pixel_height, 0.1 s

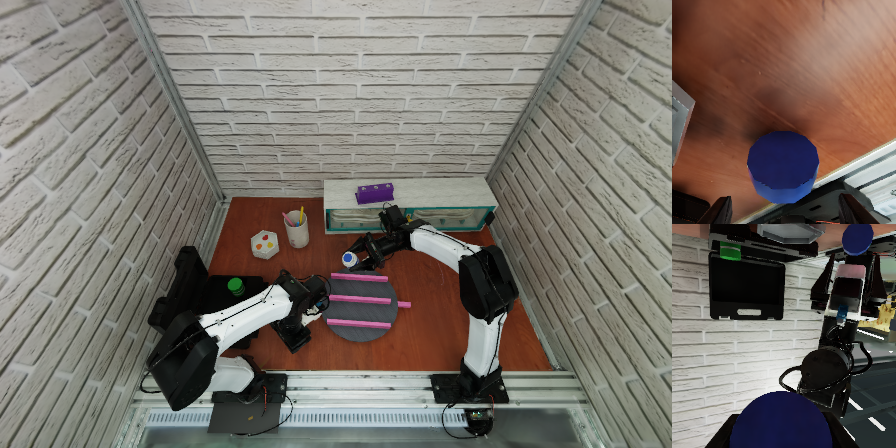R 41 692 417, -92 16 -36, 37 11 -92, 44. L -136 819 230, -14 98 -14, 68 0 -73, 63. Camera 879, 0 78 63, 100 0 0

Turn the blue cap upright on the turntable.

R350261187500500500495 L292340045503499497501
